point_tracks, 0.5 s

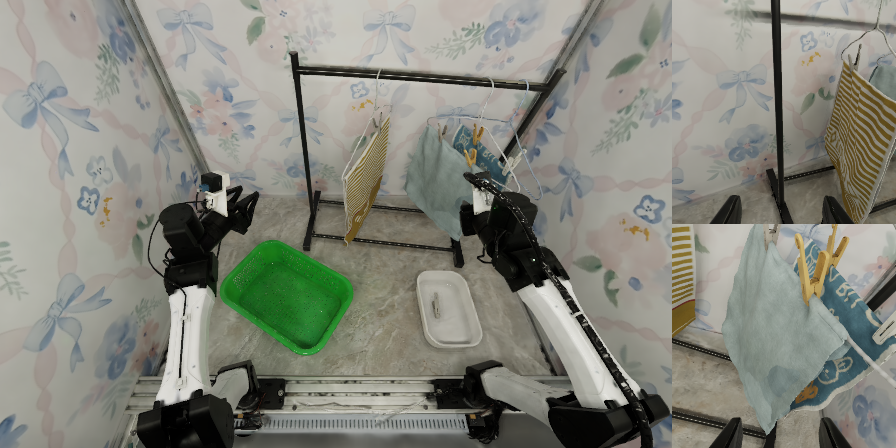R 352 -53 702, 14 -53 84, 93 -21 -29, 43. L -216 -72 673, 43 -69 58, 90 33 -27, 43. Camera 893, 1 -63 -78
0: (490.7, 228.7, 0.601)
1: (462.2, 205.8, 0.711)
2: (489.0, 199.9, 0.693)
10: (212.8, 229.2, 0.603)
11: (257.5, 198.2, 0.664)
12: (236.3, 190.3, 0.681)

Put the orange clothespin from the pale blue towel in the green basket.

0: (491.3, 203.1, 0.621)
1: (463.7, 178.0, 0.720)
2: (490.3, 170.9, 0.699)
10: (212.8, 229.2, 0.603)
11: (257.7, 198.3, 0.664)
12: (236.1, 190.3, 0.681)
